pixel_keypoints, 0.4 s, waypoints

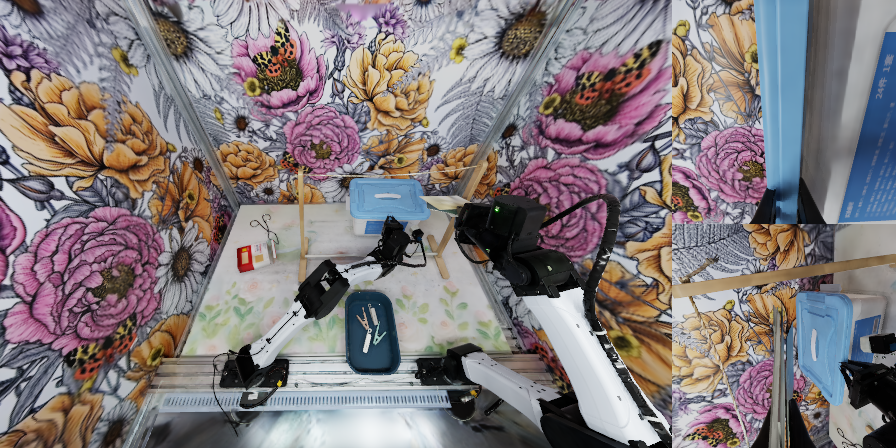R 338 -36 560, 8 -47 88, -9 87 48, 8. L 217 -23 834, 8 -76 65, 0 65 76, 16. Camera 795, 0 -65 -76

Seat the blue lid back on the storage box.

R648514500625475503623485496 L557521466553487461554481475
